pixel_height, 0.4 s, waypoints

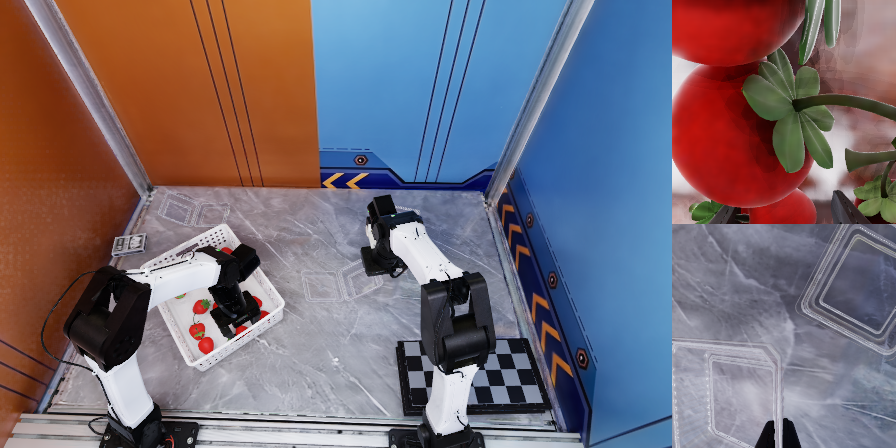R 98 818 522, -10 97 20, 98 6 21, 5. L -241 894 393, 11 97 -21, 79 5 62, 53. Camera 920, -1 77 64, 100 1 0

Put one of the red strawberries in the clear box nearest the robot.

R369316076489445533497 L244331026500500500499
